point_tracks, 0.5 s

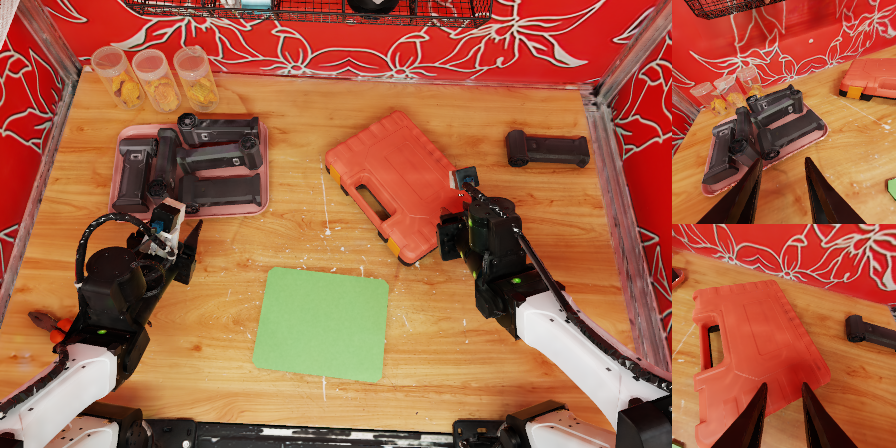R 202 -22 829, -10 -49 86, 97 -23 -2, 36. L -249 -3 802, 24 -70 67, 92 38 7, 46. Camera 852, 2 -41 -91
0: (479.9, 249.2, 0.725)
1: (438.9, 214.9, 0.830)
2: (471.3, 207.4, 0.829)
10: (147.9, 279.4, 0.722)
11: (203.2, 230.1, 0.805)
12: (165.1, 214.7, 0.800)

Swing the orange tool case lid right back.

0: (397.4, 227.6, 0.710)
1: (366.0, 224.6, 0.826)
2: (389.0, 208.3, 0.828)
10: (180.3, 260.4, 0.699)
11: (237.0, 239.2, 0.800)
12: (229.9, 223.2, 0.795)
